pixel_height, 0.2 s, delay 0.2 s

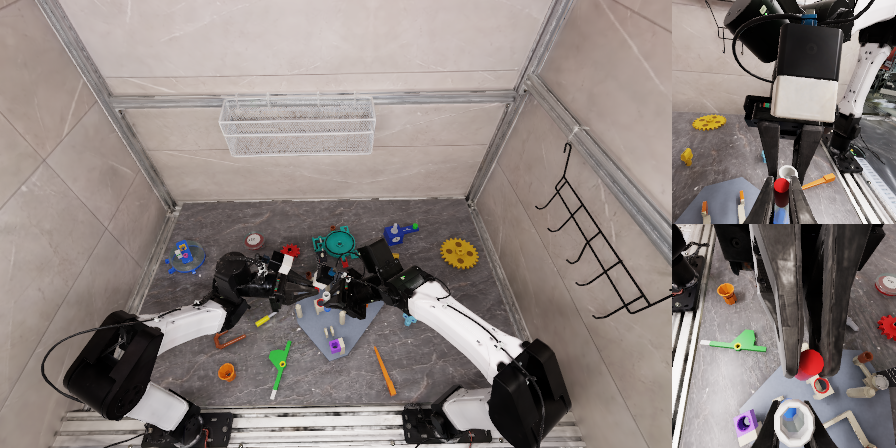R -22 708 342, -77 64 8, 10 0 99, 17. L -59 664 351, 100 -1 -8, -8 -9 -99, 9. Camera 896, -1 77 64, 100 1 0

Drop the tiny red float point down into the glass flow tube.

R329301189500500500486 L316288248510501495491
